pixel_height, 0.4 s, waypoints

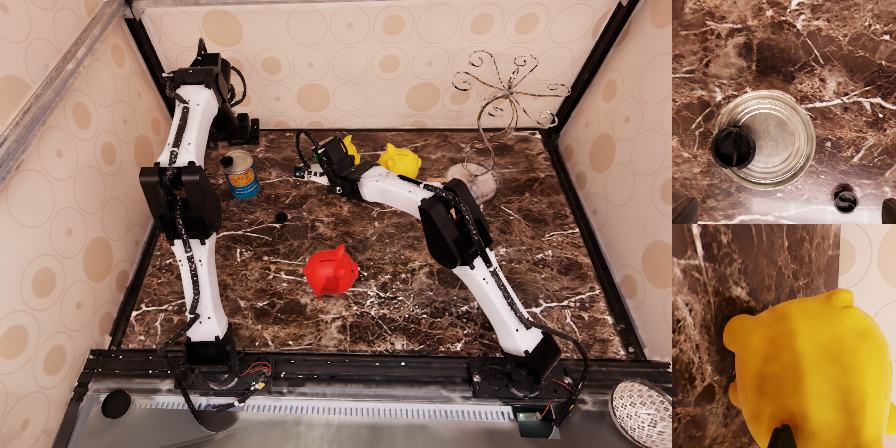R -15 769 707, -6 61 79, 9 -78 62, 0. L -266 655 689, -2 95 32, 100 0 6, 95. Camera 841, -2 82 57, 100 3 0

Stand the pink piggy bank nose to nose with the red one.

R353169131490516508500 L243154175500500500459
